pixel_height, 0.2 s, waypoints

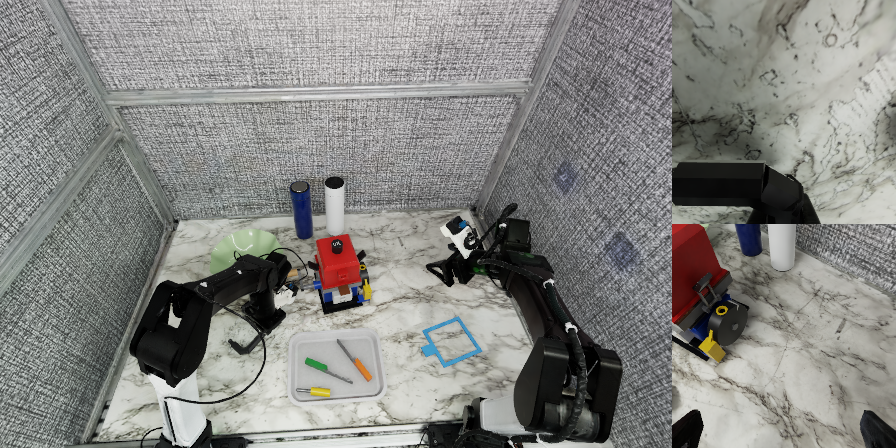R 269 670 507, -56 58 59, 73 2 68, 93. L -197 846 397, -8 99 -10, 78 0 -62, 17. Camera 885, 0 73 68, 100 1 0

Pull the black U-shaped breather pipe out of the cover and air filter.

R442257215500500500500 L262333033495498504483
